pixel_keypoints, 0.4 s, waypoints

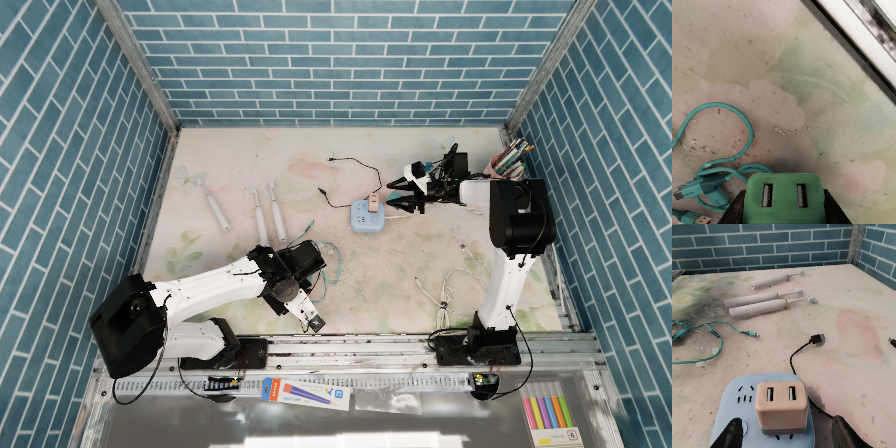R 152 -82 1000, -98 3 21, 8 -86 50, 52. L -105 183 897, 8 40 91, -73 65 -22, 41. Camera 930, 1 -49 -87

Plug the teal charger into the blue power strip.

R602449482557471498558443496 L448554492466579494471570482
